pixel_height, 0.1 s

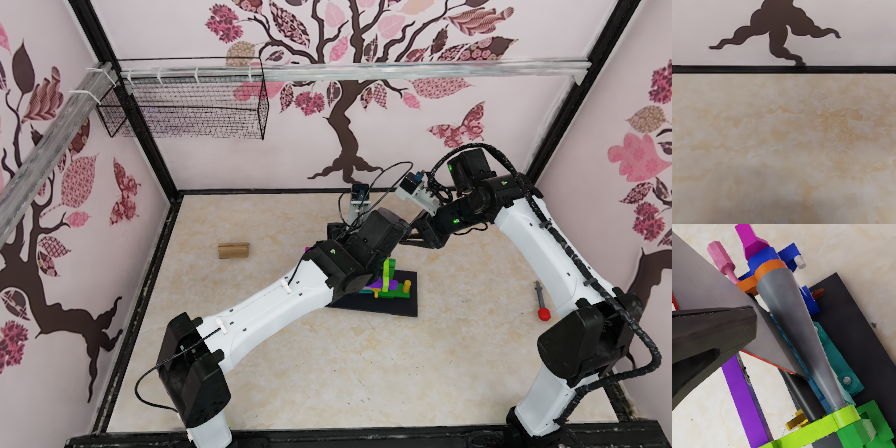R 146 627 485, -70 70 13, 48 32 82, 20. L 43 613 498, 1 48 88, 100 -1 0, 72. Camera 894, 0 77 64, 100 0 0

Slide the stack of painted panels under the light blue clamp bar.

R406237267500500500499 L358232267501500499495
